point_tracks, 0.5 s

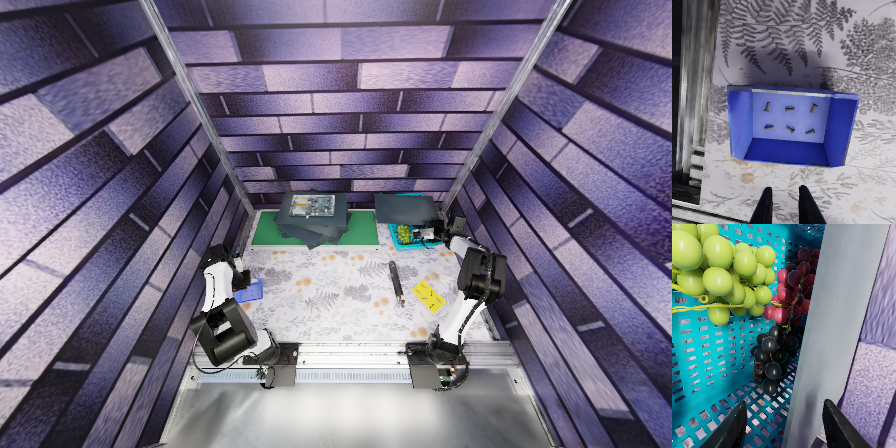R 451 14 1014, -19 -25 95, -15 -95 -27, 51. L -383 258 833, -7 54 84, 97 -17 19, 18. Camera 920, -2 -63 -78
0: (442.7, 233.8, 0.900)
1: (426.3, 233.5, 1.023)
2: (426.0, 220.0, 1.004)
10: (232.4, 277.4, 0.733)
11: (247.8, 285.6, 0.837)
12: (238.0, 287.8, 0.830)

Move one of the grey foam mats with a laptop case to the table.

0: (445.0, 233.4, 0.842)
1: (421.7, 230.6, 0.957)
2: (421.8, 217.1, 0.925)
10: (239.3, 266.9, 0.693)
11: (258.1, 267.0, 0.810)
12: (249.4, 271.9, 0.805)
